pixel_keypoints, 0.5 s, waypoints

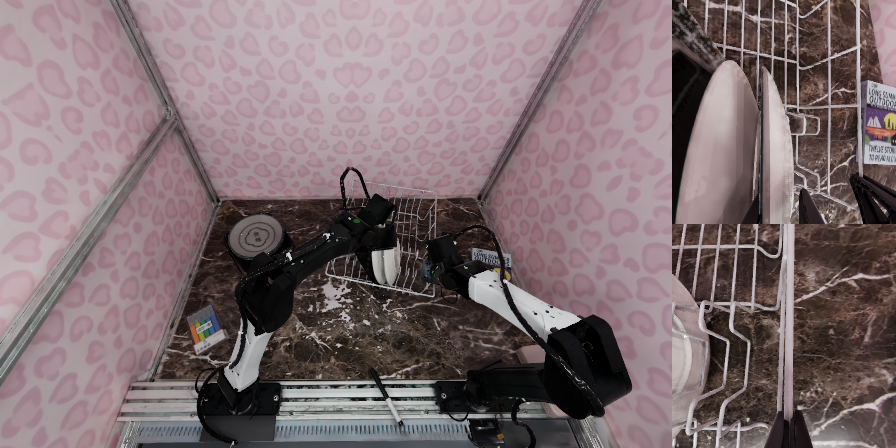R 305 145 867, 14 9 99, 97 17 -15, 5. L 161 54 859, 51 19 84, 86 -15 -49, 21. Camera 876, -1 -64 -77

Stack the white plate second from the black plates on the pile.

R606577506595572504600574505 L537516494563520486553522485
